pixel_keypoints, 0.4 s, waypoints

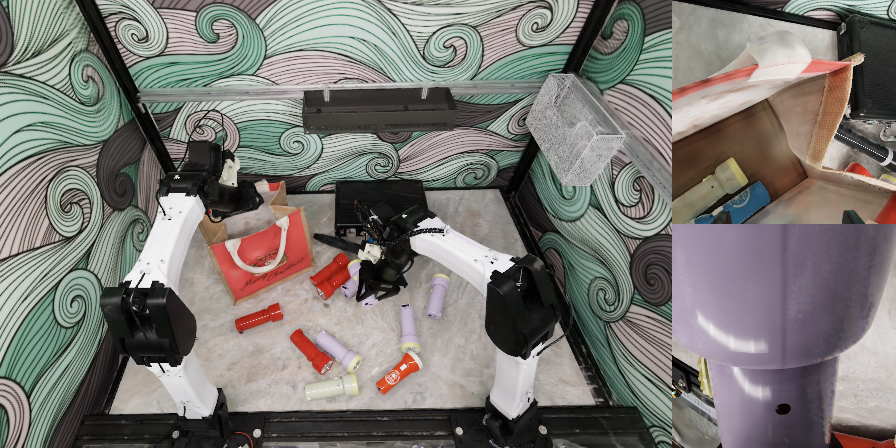R 74 173 838, -41 75 52, 88 16 45, 37. L -211 -51 872, 29 6 95, 93 -23 -27, 51. Camera 879, -3 -66 -75

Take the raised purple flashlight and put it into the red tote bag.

R554544501516594482527596482 L376477416426467415400486430
